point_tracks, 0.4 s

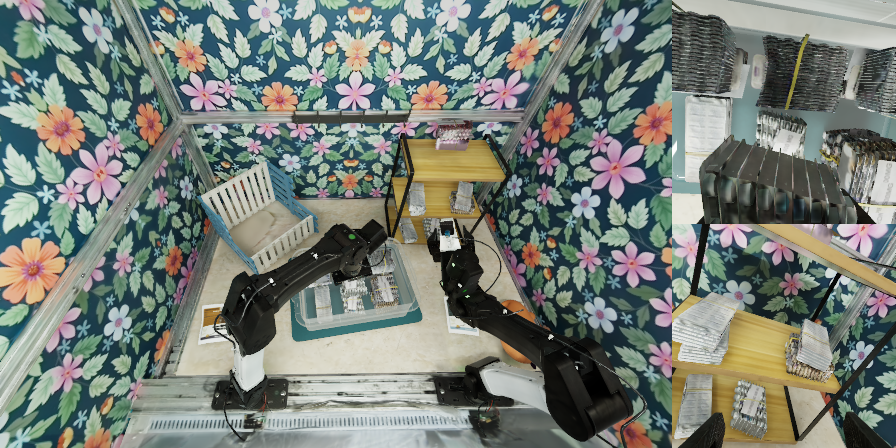R 338 21 814, 21 -73 65, 90 -10 -41, 74. L 41 150 812, 3 42 91, 96 -27 9, 61. Camera 885, 0 -63 -77
0: (452.3, 264.5, 0.736)
1: (433.2, 232.6, 0.833)
2: (467.2, 229.7, 0.795)
10: (350.7, 262.8, 0.703)
11: (363.0, 270.8, 0.816)
12: (336.9, 278.6, 0.808)

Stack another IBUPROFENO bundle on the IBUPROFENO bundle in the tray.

0: (456.9, 249.1, 0.763)
1: (441.8, 219.5, 0.861)
2: (474.4, 225.3, 0.834)
10: (355.8, 271.6, 0.729)
11: (362.4, 281.4, 0.840)
12: (341.6, 285.0, 0.833)
